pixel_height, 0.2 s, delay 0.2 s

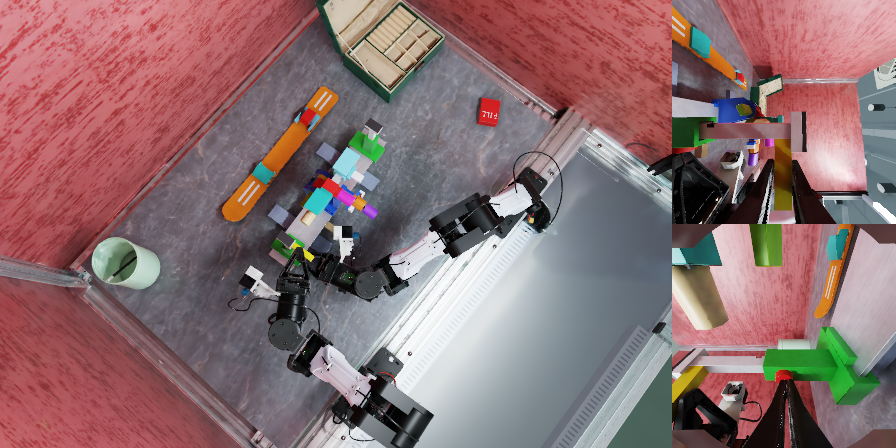R -78 1207 173, -90 0 43, 0 100 1, 0. L -77 1107 164, 13 0 99, 0 -100 0, 16. Camera 1323, 0 98 20, 100 0 0

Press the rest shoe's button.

R298251117500501500500 L300255204500500500484
